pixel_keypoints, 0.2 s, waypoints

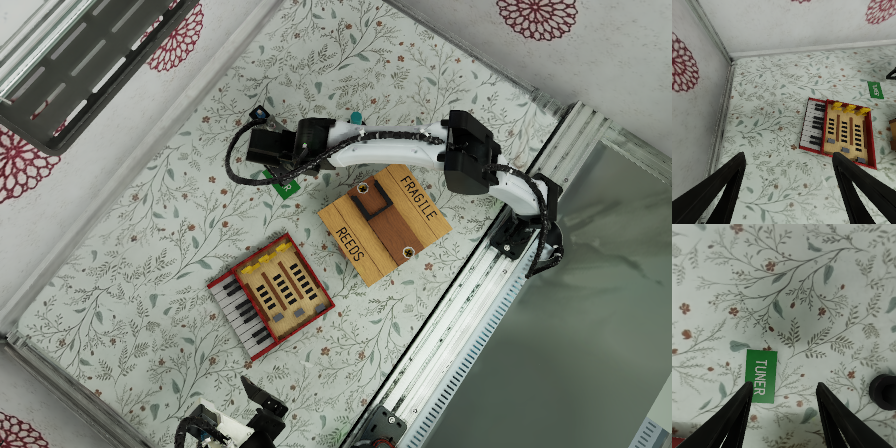R -103 -142 960, -25 -13 96, 75 -65 11, 63. L -173 290 716, -57 -38 73, 67 -73 15, 89. Camera 985, 0 -19 -98

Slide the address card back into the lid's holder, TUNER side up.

R453414521425426515458389516 L426855500416730501367815500
